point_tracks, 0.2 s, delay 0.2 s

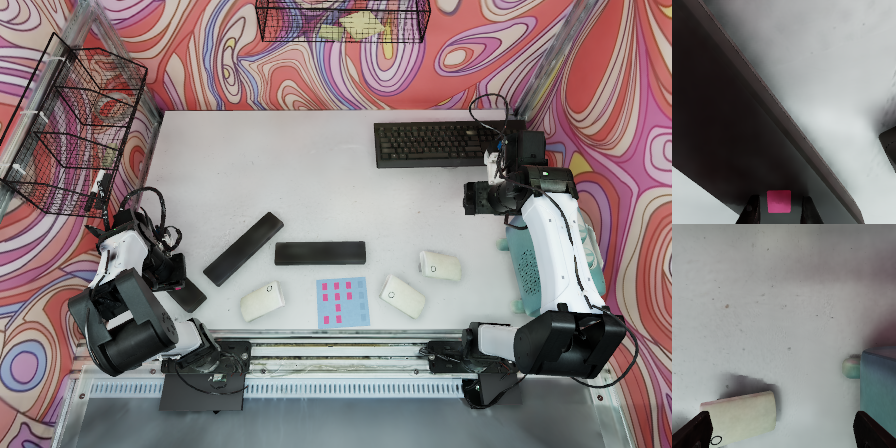R 326 -46 851, 1 7 100, 100 0 -1, 80. L -388 146 946, 3 48 87, 97 -24 9, 22. Camera 945, -1 -46 -89
0: (509.0, 195.1, 0.732)
1: (462.1, 203.0, 0.852)
2: (508.1, 202.8, 0.851)
10: (154.7, 264.8, 0.841)
11: (185.0, 282.0, 0.948)
12: (167.8, 286.3, 0.944)

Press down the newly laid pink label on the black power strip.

0: (509.0, 195.2, 0.731)
1: (462.2, 203.0, 0.852)
2: (508.0, 202.7, 0.851)
10: (152.5, 262.8, 0.833)
11: (182.9, 280.2, 0.941)
12: (166.0, 284.4, 0.937)
